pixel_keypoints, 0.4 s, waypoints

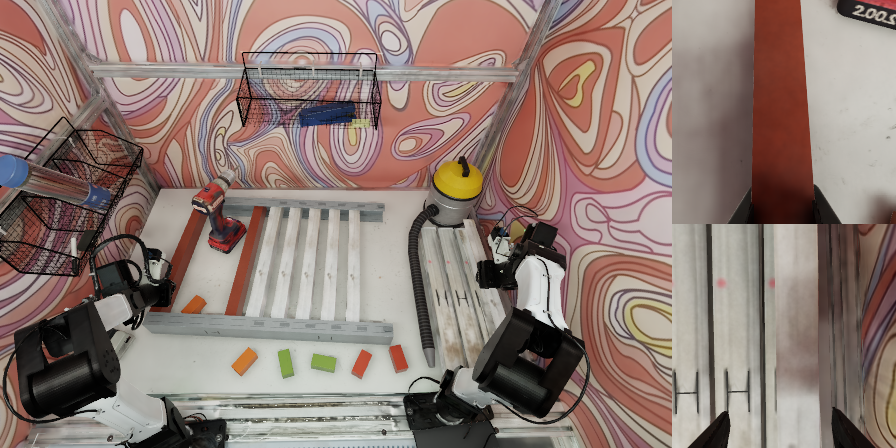R 401 141 846, 3 27 96, 100 2 -4, 61. L -474 175 918, 2 -4 100, 100 4 -2, 30. Camera 872, 1 -63 -77

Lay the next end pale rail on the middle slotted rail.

R618549523588557522621562519 L309614509339600508331600508
